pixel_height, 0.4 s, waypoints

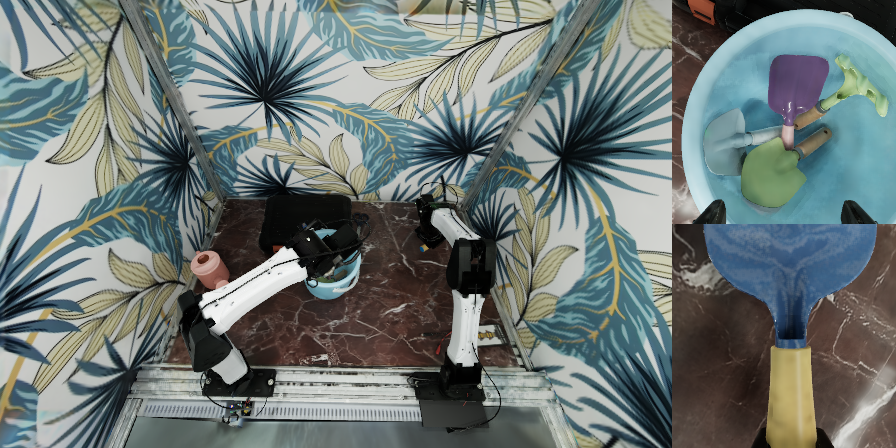R 400 832 568, 36 93 11, 50 -9 -86, 21. L -31 645 375, -8 85 53, 90 -17 40, 62. Camera 886, 2 78 62, 100 -3 0

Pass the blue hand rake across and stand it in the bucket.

R426239111513475479479 L323253293490517477531
